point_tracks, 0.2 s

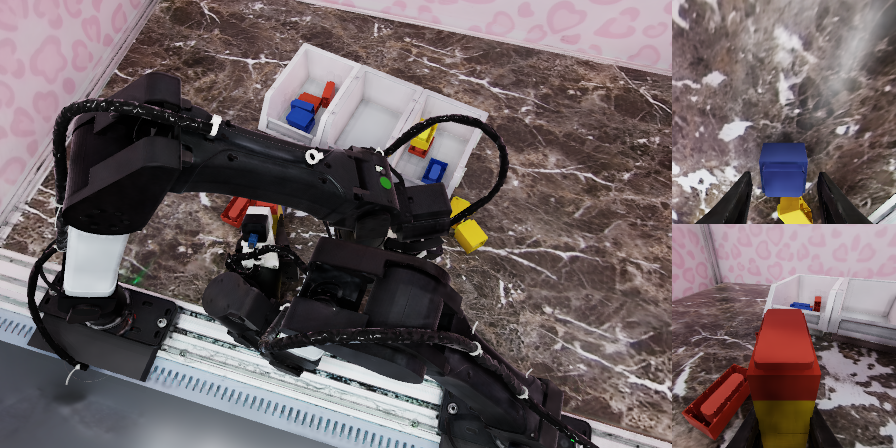R -106 -3 742, 3 -83 55, 100 3 -1, 31. L 33 73 723, -1 43 90, 11 90 -43, 46. Camera 714, 1 -43 -90
0: (260.7, 291.1, 0.676)
1: (253.7, 221.9, 0.742)
2: (285.8, 222.8, 0.741)
10: (361.8, 239.5, 0.615)
11: (359.9, 291.0, 0.709)
12: (354.5, 251.2, 0.738)

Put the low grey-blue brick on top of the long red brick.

0: (260.7, 291.1, 0.675)
1: (256.7, 222.0, 0.742)
2: (282.9, 222.7, 0.741)
10: (361.4, 241.9, 0.624)
11: (360.2, 292.4, 0.718)
12: (354.8, 253.1, 0.746)
